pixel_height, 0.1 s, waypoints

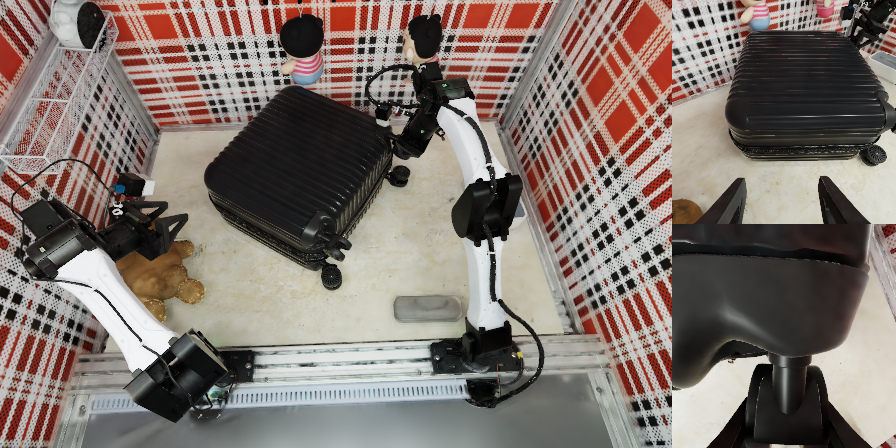R 179 752 670, -19 94 27, 47 -15 87, 44. L -315 614 382, 49 43 76, 84 -2 -54, 48. Camera 930, 0 86 50, 100 1 0

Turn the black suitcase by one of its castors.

R387152169500477503459 L172214316500499500501
